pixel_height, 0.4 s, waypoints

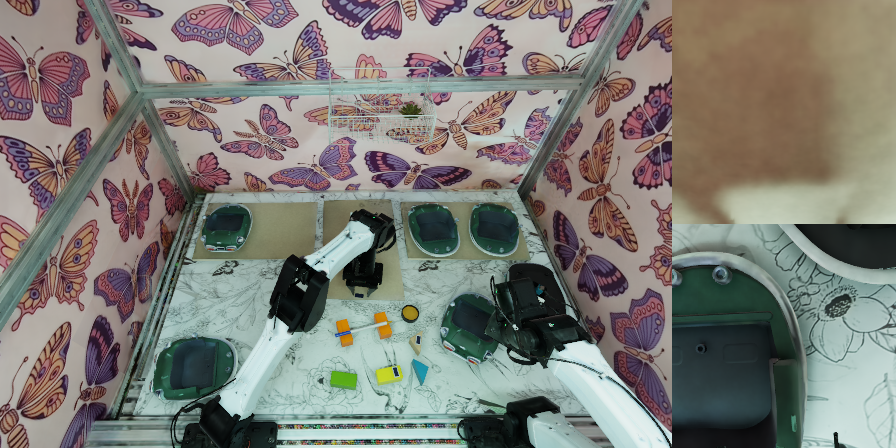R 375 782 319, 22 88 41, 82 6 -57, 44. L 54 867 468, -3 98 -19, 99 0 -15, 37. Camera 883, -1 77 63, 100 2 0

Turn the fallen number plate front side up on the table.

R505330101500500500501 L361292017500500500463
